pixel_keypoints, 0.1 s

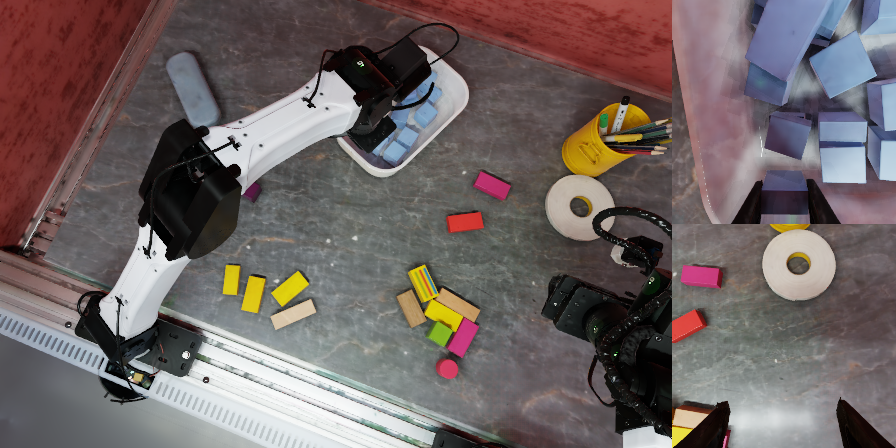R 355 101 642, 18 -27 95, 93 36 -8, 72. L 40 -175 786, 0 -7 100, 68 73 5, 28. Camera 786, 1 -22 -97

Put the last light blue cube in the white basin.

R778666500714587500773621500 L526337503529366502515343503
